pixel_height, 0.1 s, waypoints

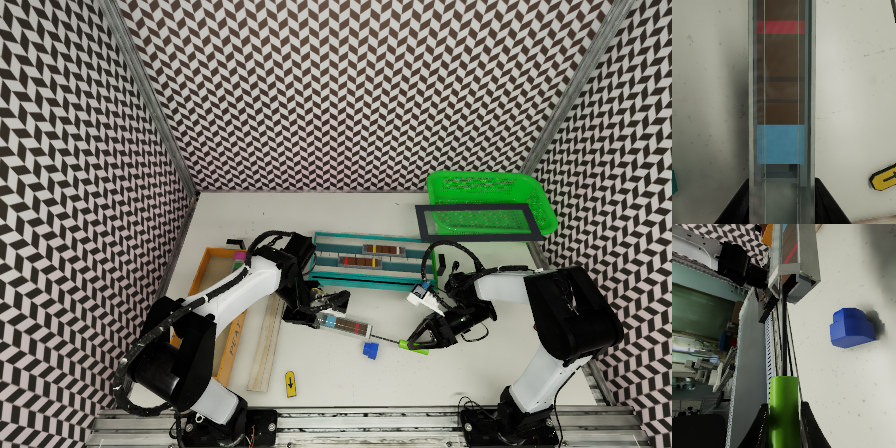R 183 786 286, -88 31 -36, 10 86 50, 18. L -41 781 347, 40 91 -9, -24 1 -97, 37. Camera 883, 0 77 63, 100 -1 0

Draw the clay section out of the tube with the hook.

R415347094497498494484 L306319098500500505488
